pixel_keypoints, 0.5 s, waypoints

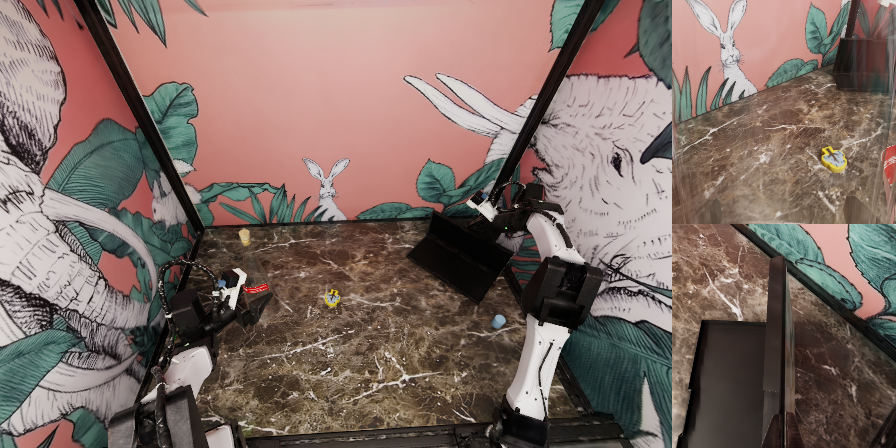R 444 10 942, -47 11 87, 68 -58 44, 3. L -206 173 765, 62 -42 66, 78 44 -45, 73. Camera 850, 0 -70 -72

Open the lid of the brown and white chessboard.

R672497503634506504636502500 L383640500430606512417590488
